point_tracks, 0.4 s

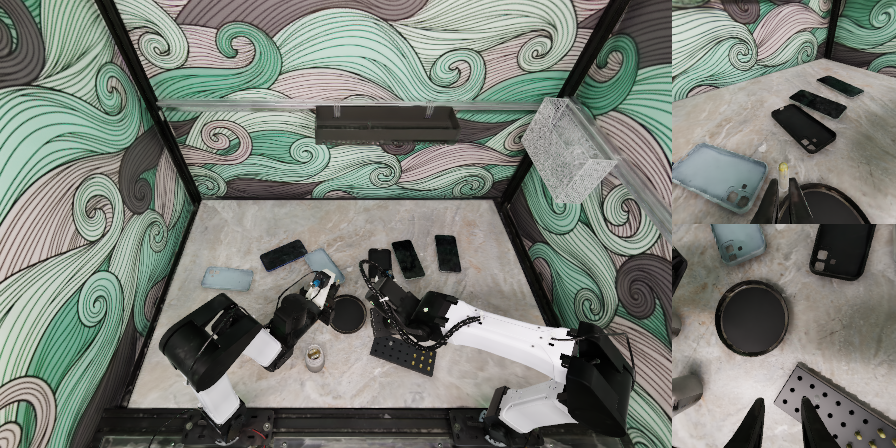R 111 235 832, -22 24 94, 97 -6 24, 27. L -3 168 893, 59 -46 66, 79 47 -38, 10. Camera 908, 0 -64 -77
0: (400.3, 320.1, 0.718)
1: (372.0, 319.9, 0.826)
2: (389.6, 317.5, 0.838)
10: (305.6, 315.9, 0.813)
11: (339.3, 290.1, 0.887)
12: (330.6, 284.1, 0.899)

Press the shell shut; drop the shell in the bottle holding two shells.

0: (400.7, 339.2, 0.731)
1: (384.1, 331.7, 0.850)
2: (402.7, 336.3, 0.846)
10: (305.6, 315.9, 0.813)
11: (338.9, 289.8, 0.888)
12: (331.0, 284.4, 0.898)
